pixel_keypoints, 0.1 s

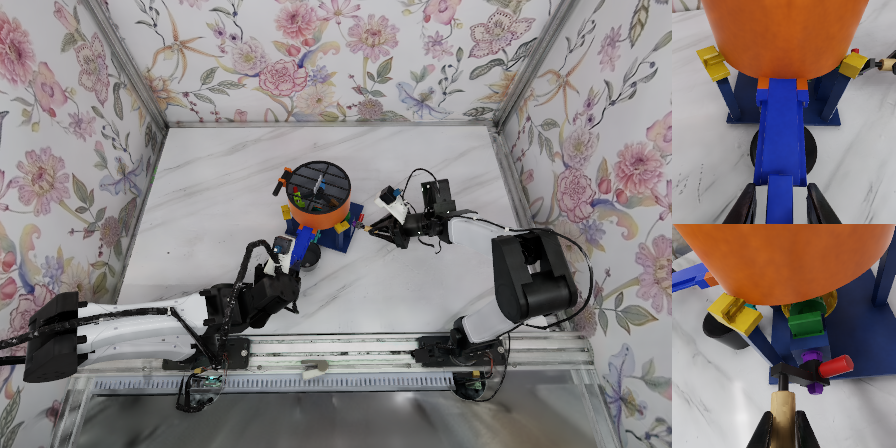R 100 15 922, -85 11 51, 33 -64 70, 14. L -104 92 841, 30 -45 84, 94 29 -18, 32. Camera 903, 0 -50 -87

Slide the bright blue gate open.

R585487491538496491539489480 L433605500467564499445552501
